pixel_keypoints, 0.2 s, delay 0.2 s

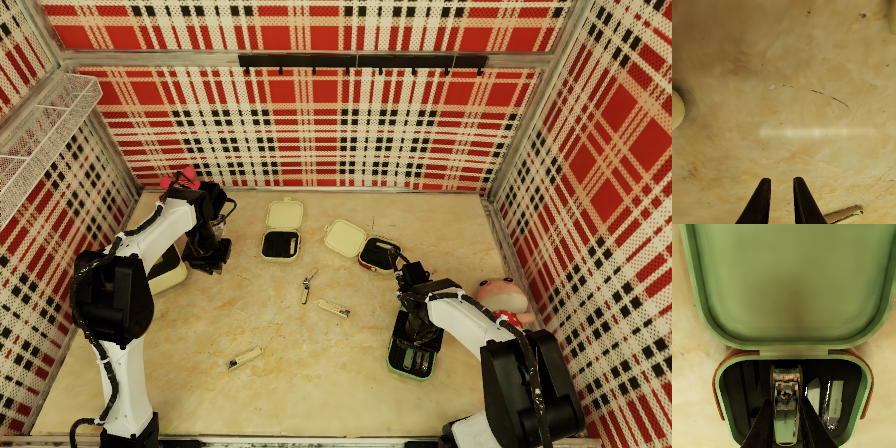R 177 281 874, 0 62 79, 94 26 -21, 17. L -301 115 937, -2 65 76, 100 4 -1, 15. Camera 883, 1 -64 -76

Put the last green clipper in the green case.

R584651509571680505579684509 L368524500386569500374568500
